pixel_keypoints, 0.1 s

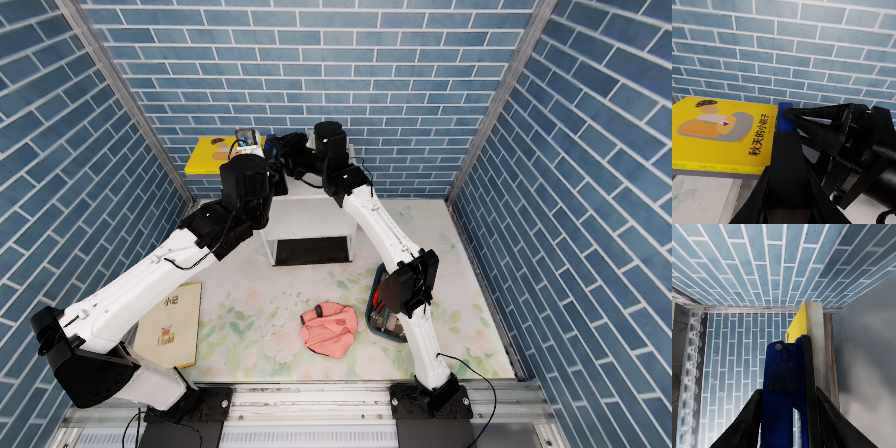R -160 -195 649, -86 -36 37, 6 63 77, 43. L -164 -141 594, -6 -67 74, 99 -11 -2, 28. Camera 802, 1 -64 -77

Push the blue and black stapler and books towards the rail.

R477416527440398564442408510 L423453495436408494427410493
